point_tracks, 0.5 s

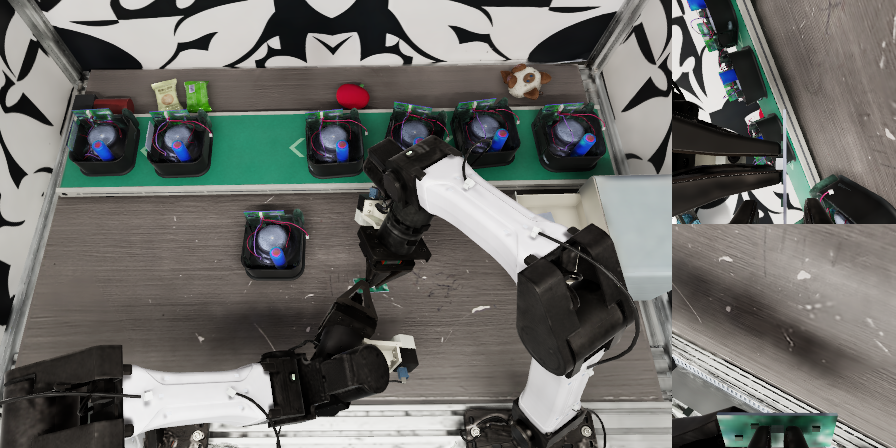R 61 89 798, -31 71 63, 90 1 44, 5. L 36 110 784, 30 -62 72, -34 64 69, 23. Camera 881, -2 -41 -91
0: (404.0, 226.0, 0.723)
1: (367.4, 279.6, 0.793)
2: (381.1, 278.9, 0.804)
10: (335.6, 355.8, 0.697)
11: (353.7, 301.0, 0.799)
12: (363.9, 286.2, 0.769)

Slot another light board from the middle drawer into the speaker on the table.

0: (404.3, 225.8, 0.723)
1: (369.1, 279.2, 0.794)
2: (379.9, 278.7, 0.803)
10: (335.6, 355.5, 0.699)
11: (356.1, 297.2, 0.793)
12: (360.9, 290.3, 0.779)
